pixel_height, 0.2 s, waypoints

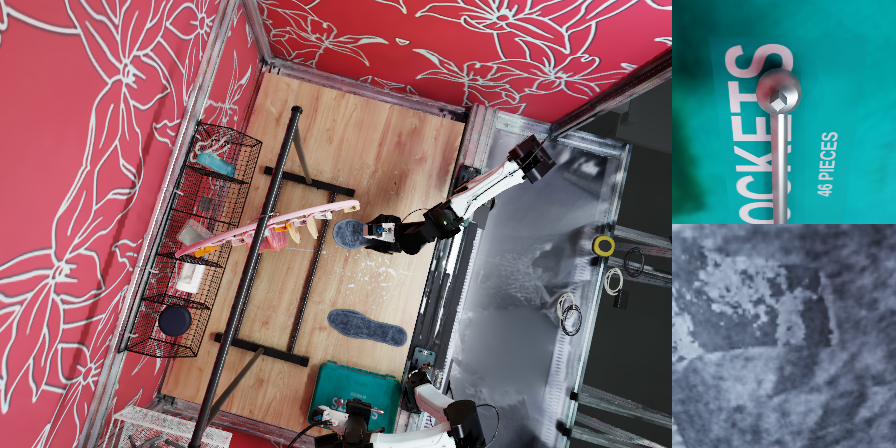R 96 1172 77, -82 56 -3, 0 6 100, 62. L 51 1180 -424, 1 100 0, 22 -1 97, 62. Camera 1314, 0 100 10, 100 0 0

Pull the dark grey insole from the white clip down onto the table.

R389239088500514448494 L354414134500500500501
